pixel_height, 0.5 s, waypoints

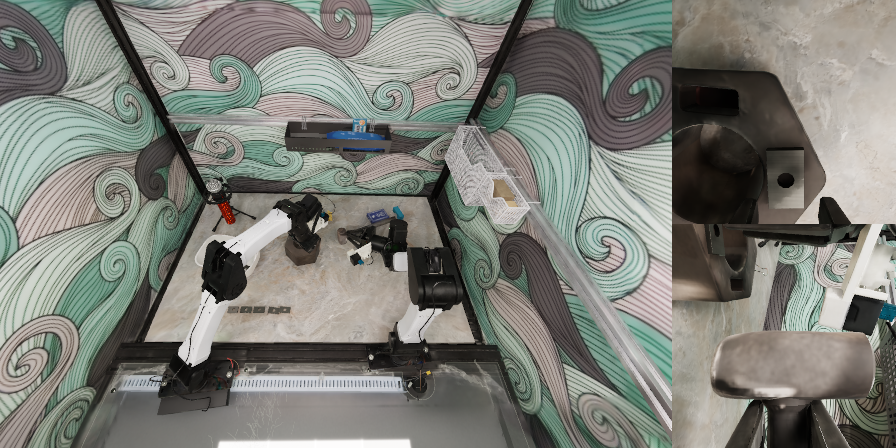R 74 727 540, -87 19 45, -14 -98 15, 20. L -78 777 527, 17 97 18, 73 0 -68, 34. Camera 882, 2 77 63, 100 -3 0

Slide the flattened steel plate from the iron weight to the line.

R350235155500500500480 L310248083500498501499
